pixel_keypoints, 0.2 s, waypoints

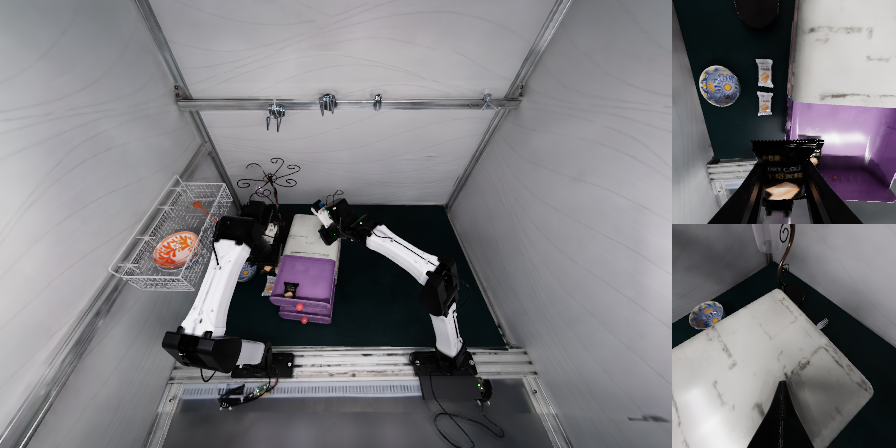R -50 25 838, -53 5 85, 69 -55 46, 0. L -212 117 715, 2 43 90, 100 6 -5, 36. Camera 903, 0 -64 -77

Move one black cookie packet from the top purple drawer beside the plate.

R504510509485514509489510509 L409553497426569503411566497
